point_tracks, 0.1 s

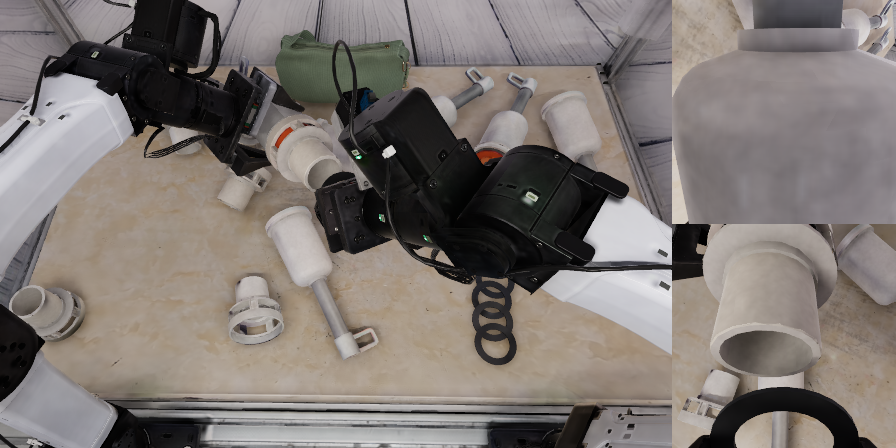R 15 -24 500, -41 -9 91, 88 -31 36, 63. L -75 -127 595, 69 8 72, 46 -82 -34, 72. Camera 695, -1 -47 -88
0: (406.4, 209.2, 0.391)
1: (317.1, 213.9, 0.485)
2: (379.3, 193.0, 0.516)
10: (202.8, 108.7, 0.508)
11: (295.9, 102.0, 0.579)
12: (268.4, 161.5, 0.610)

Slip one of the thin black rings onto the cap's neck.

0: (406.1, 196.8, 0.376)
1: (315.8, 191.5, 0.468)
2: (367.8, 176.6, 0.494)
10: (202.8, 108.7, 0.508)
11: (292.9, 108.0, 0.582)
12: (270.8, 156.0, 0.608)
